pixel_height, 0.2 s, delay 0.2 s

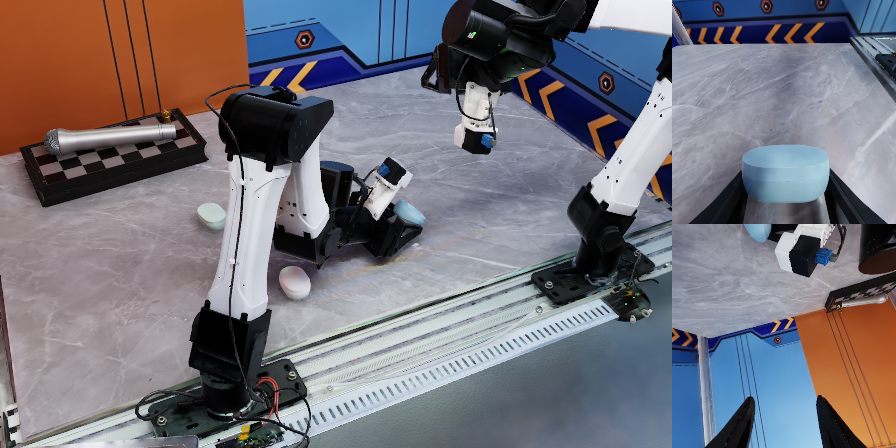R 157 485 958, -42 60 68, -90 -25 -35, 50. L 116 755 982, 77 33 54, 56 5 -83, 57. Camera 790, 0 61 79, 100 0 0

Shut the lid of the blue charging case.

R444081305500500500501 L401240010490504504489
